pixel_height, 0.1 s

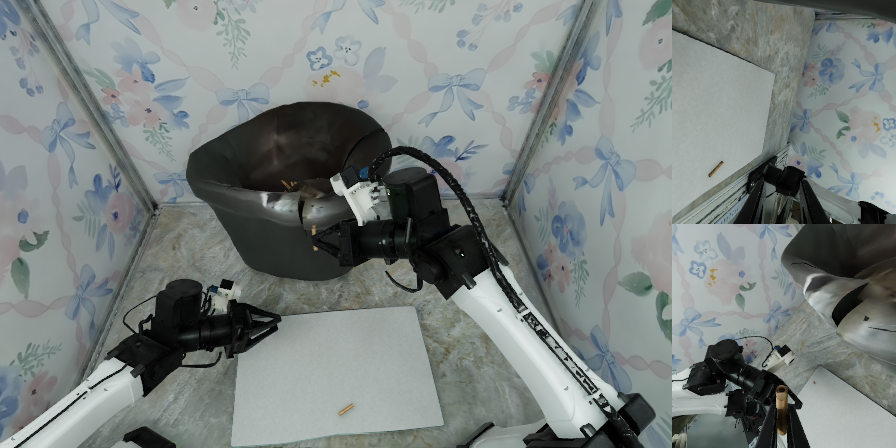R -47 482 390, -86 38 33, 50 56 66, 6. L -155 682 342, 85 42 33, 36 -91 21, 25. Camera 876, -3 75 66, 100 4 0

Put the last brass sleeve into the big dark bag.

R318225400510506484494 L270325178486488511501
